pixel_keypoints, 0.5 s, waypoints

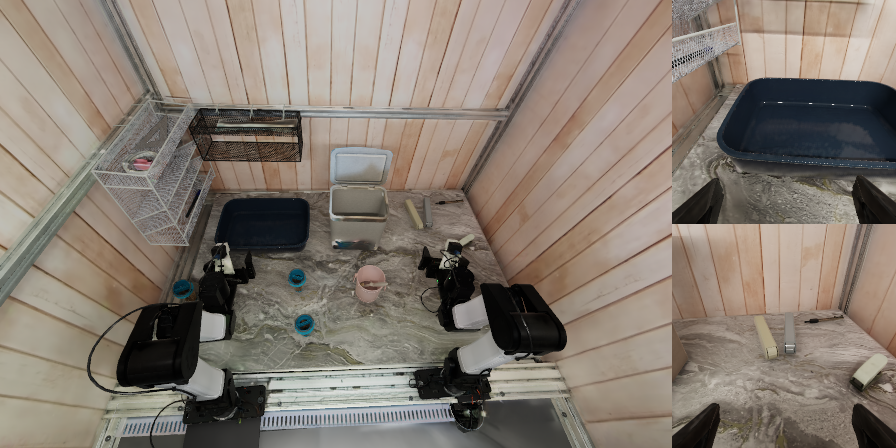R 343 91 898, 11 -67 73, 99 11 -5, 90. L -320 100 858, -8 -67 74, 100 -7 5, 90. Camera 865, 3 -62 -79

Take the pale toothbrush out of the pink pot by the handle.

R617622415587585436601580451
